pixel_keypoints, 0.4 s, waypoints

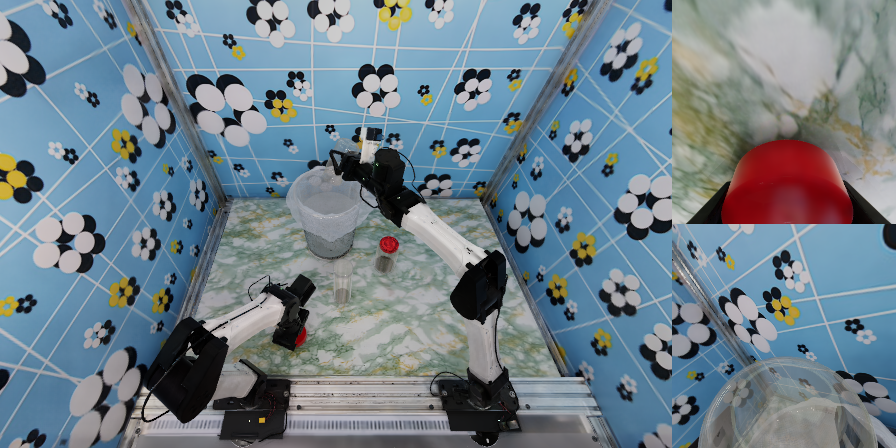R 18 -199 787, -59 -63 50, 73 -13 67, 67. L -127 335 841, 2 62 78, 32 -74 59, 69. Camera 881, 0 -64 -77

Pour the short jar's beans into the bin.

R529431487497398512510394469 L453643499462652485455676513
